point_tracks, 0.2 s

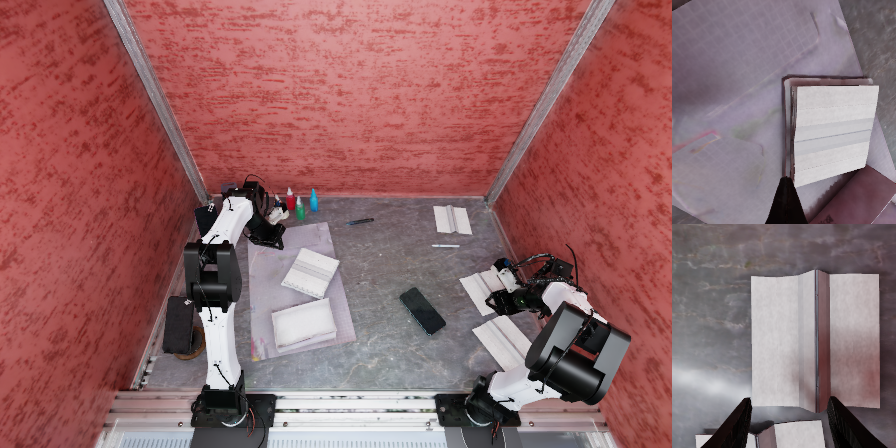R 481 226 901, -17 25 95, 95 -21 23, 52. L -178 71 966, 38 55 74, 87 6 -49, 0. Camera 891, 1 -63 -77
0: (528.6, 299.0, 0.787)
1: (487.2, 303.0, 0.893)
2: (507.1, 296.6, 0.909)
10: (259.0, 225.9, 0.877)
11: (282.8, 246.6, 0.961)
12: (278.0, 246.1, 0.971)

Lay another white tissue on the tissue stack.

0: (534.7, 297.9, 0.780)
1: (492.0, 299.7, 0.888)
2: (512.4, 292.9, 0.903)
10: (259.0, 225.8, 0.877)
11: (282.8, 246.6, 0.961)
12: (278.0, 246.0, 0.971)
